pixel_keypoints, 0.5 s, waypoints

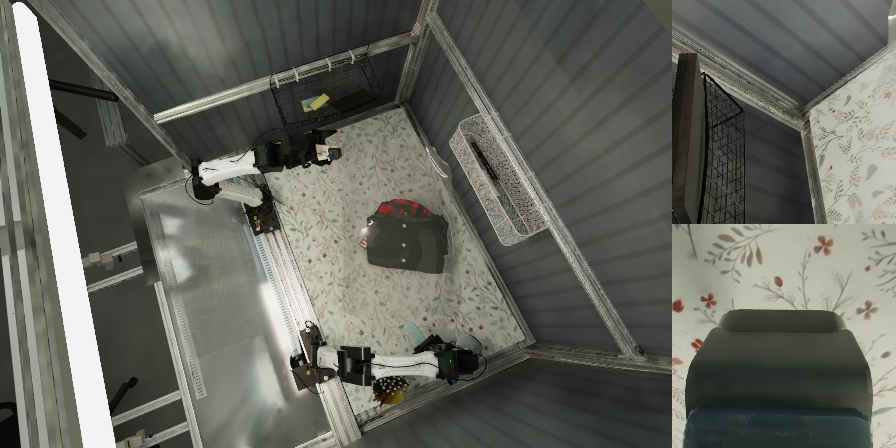R 299 410 1159, 2 10 99, -80 60 -5, 32. L -4 -275 1158, 78 -41 46, 15 85 50, 63. Camera 1375, 0 -29 -96

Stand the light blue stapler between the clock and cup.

R604699563594684556589689557 L469382498498378506491339496
